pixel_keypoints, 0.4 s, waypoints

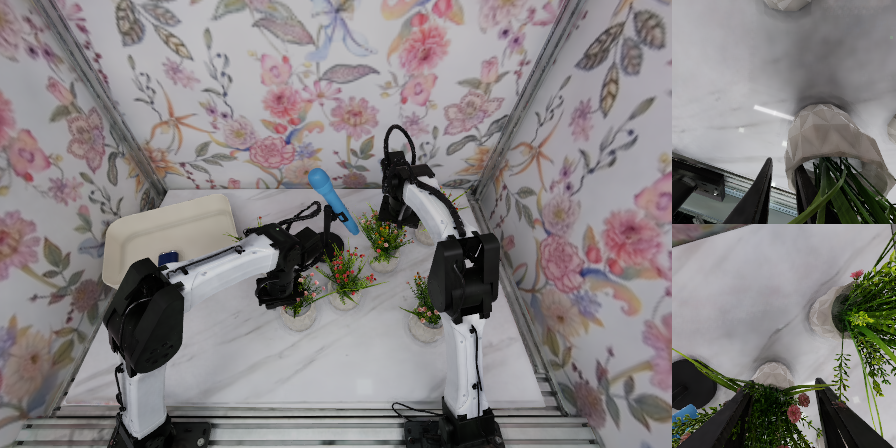R 180 -9 872, 15 35 92, 95 20 -23, 62. L -140 203 758, -14 67 73, 95 -10 28, 23. Camera 794, 0 -64 -77

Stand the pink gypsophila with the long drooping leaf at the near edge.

R564470499547491500579500498 L448583512450621504442624512
